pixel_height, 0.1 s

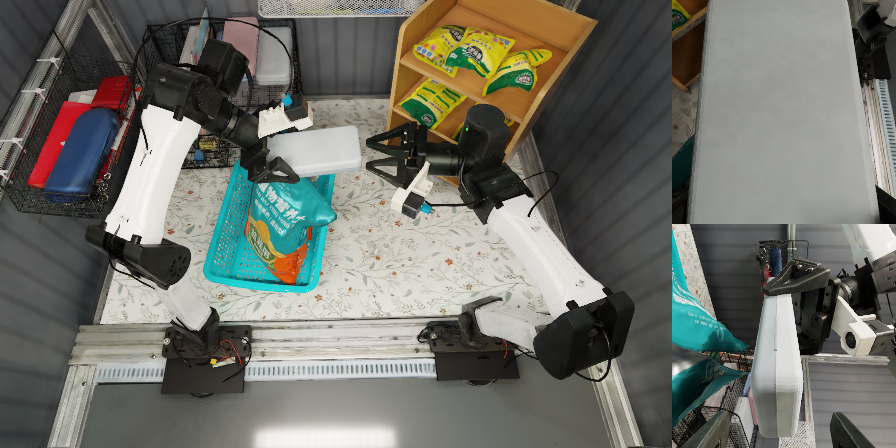R 56 564 433, -99 5 14, -5 -100 2, 61. L -90 581 444, 69 73 3, 6 -1 -100, 87. Camera 936, -2 89 46, 100 2 0

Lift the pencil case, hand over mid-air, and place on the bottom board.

R361152366499503498496 L292157355500500500483
